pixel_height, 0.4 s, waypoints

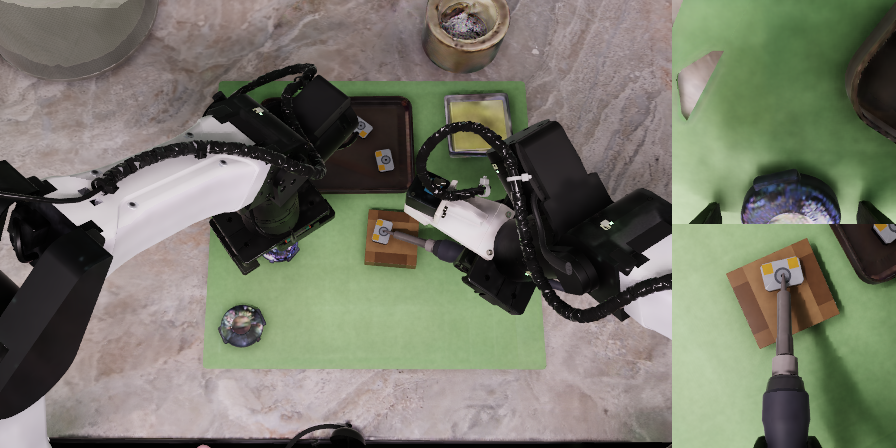R 127 785 229, -36 91 20, 47 0 88, 18. L -71 842 266, -1 100 -1, 82 1 57, 67. Camera 859, -1 95 32, 100 1 0

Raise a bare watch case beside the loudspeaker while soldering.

R470258073500500499482 L277238017500500500468
